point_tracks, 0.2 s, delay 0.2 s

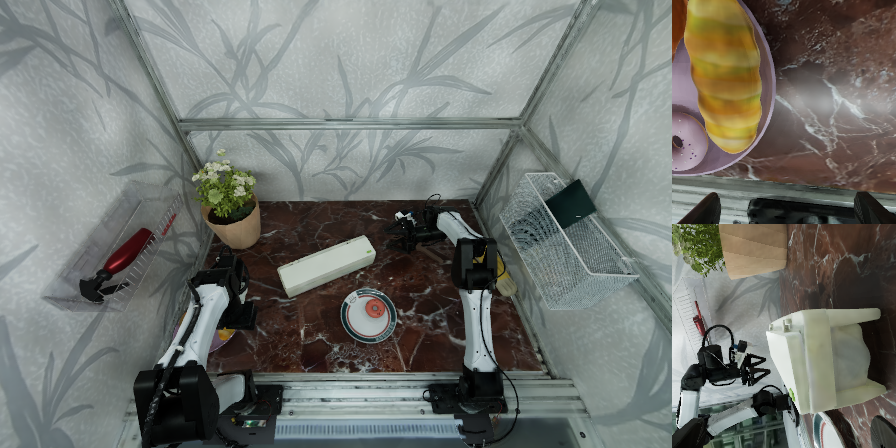R 187 53 981, -98 16 13, 20 63 75, 92. L -285 291 790, -12 67 74, 99 7 10, 75. Camera 898, 0 -63 -77
0: (423.0, 233.8, 0.966)
1: (387.6, 229.4, 0.939)
2: (389.5, 247.9, 1.023)
10: (229.5, 306.9, 0.702)
11: (253.4, 326.2, 0.795)
12: (219.4, 325.0, 0.786)

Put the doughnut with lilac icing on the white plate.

0: (423.0, 233.8, 0.966)
1: (387.6, 229.3, 0.938)
2: (389.5, 248.0, 1.024)
10: (205.2, 312.1, 0.694)
11: (230.7, 329.3, 0.792)
12: (195.1, 331.3, 0.773)
